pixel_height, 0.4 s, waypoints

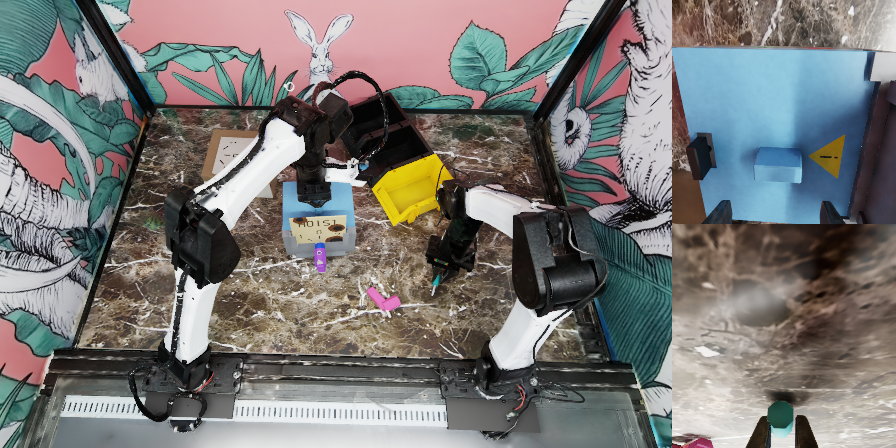R 236 854 314, -15 93 -33, 93 2 -36, 12. L -42 714 455, 5 100 7, 6 6 -100, 49. Camera 875, 0 88 47, 100 0 0

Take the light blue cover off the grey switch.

R439283019493500500488 L317193160500500500501
